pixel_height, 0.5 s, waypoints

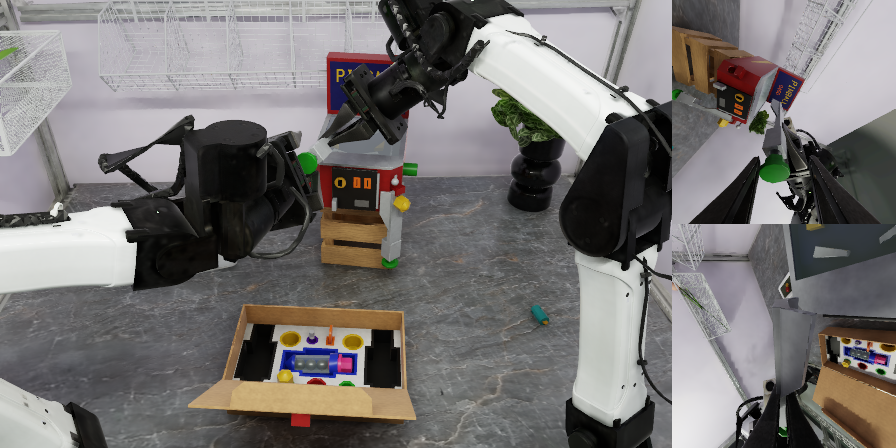R -10 356 693, -76 64 12, 59 75 -29, 8. L -44 349 626, 33 8 94, -36 -91 21, 48. Camera 678, 0 58 81, 100 0 0

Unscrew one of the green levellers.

R329135324502500501492 L301163321531507596499
